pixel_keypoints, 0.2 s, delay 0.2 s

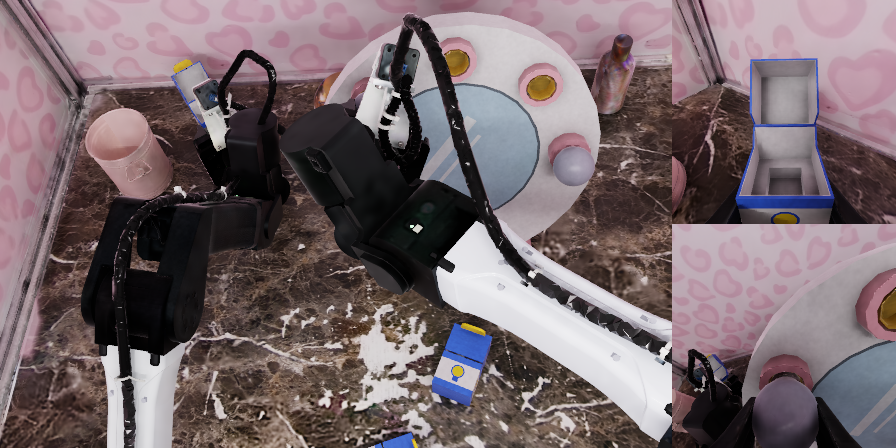R 36 -114 739, 6 -63 78, 97 20 9, 41. L -176 -148 1048, -47 -56 68, 85 -51 16, 46. Camera 856, -13 -47 -87

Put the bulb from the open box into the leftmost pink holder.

R533444521527315503543380537 L412416507397342506361373505
